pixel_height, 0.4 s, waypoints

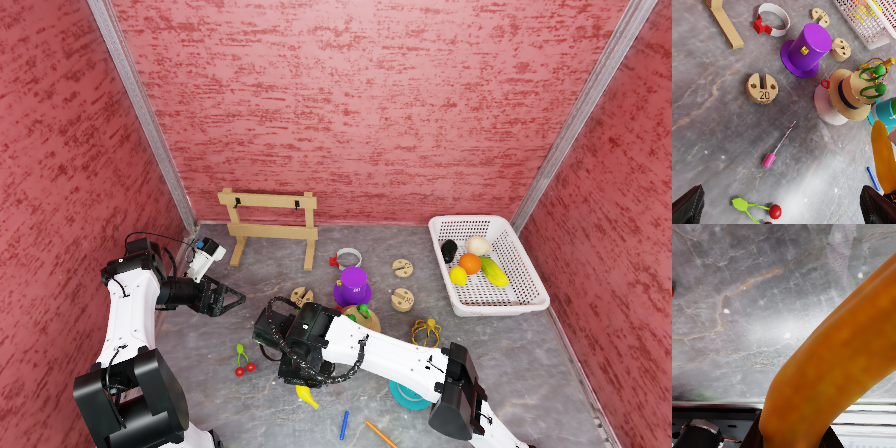R -58 758 263, -10 100 1, 99 10 -10, 23. L -235 666 421, 66 65 38, 72 -41 -56, 91. Camera 888, 1 72 69, 100 -2 0

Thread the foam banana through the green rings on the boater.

R308371122501500500490 L229293222
